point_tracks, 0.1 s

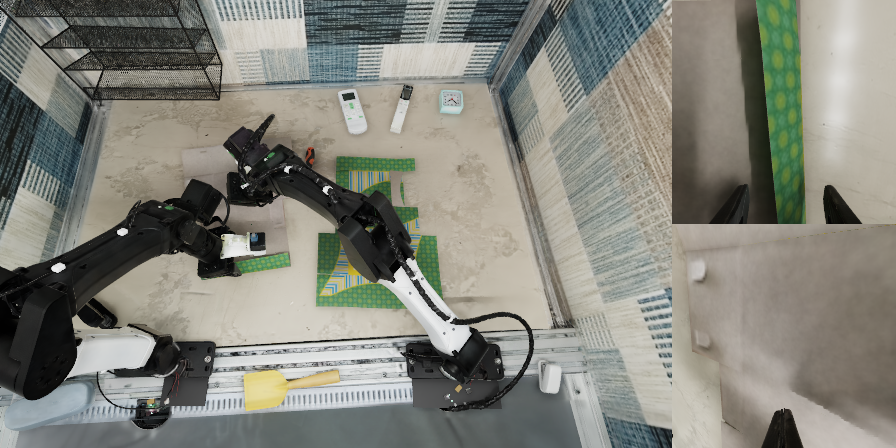R -239 -57 856, -57 28 77, 81 3 59, 0. L -227 89 796, 31 41 85, 11 88 -47, 45. Camera 807, 1 -37 -93
0: (257.5, 182.3, 0.763)
1: (233.8, 200.1, 0.850)
2: (241.8, 200.7, 0.862)
10: (201.9, 244.1, 0.693)
11: (235.6, 277.1, 0.780)
12: (236.2, 250.2, 0.811)

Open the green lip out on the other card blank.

0: (259.6, 178.7, 0.762)
1: (235.3, 195.3, 0.849)
2: (243.3, 196.0, 0.861)
10: (200.8, 243.3, 0.691)
11: (234.2, 276.6, 0.779)
12: (234.6, 249.7, 0.809)
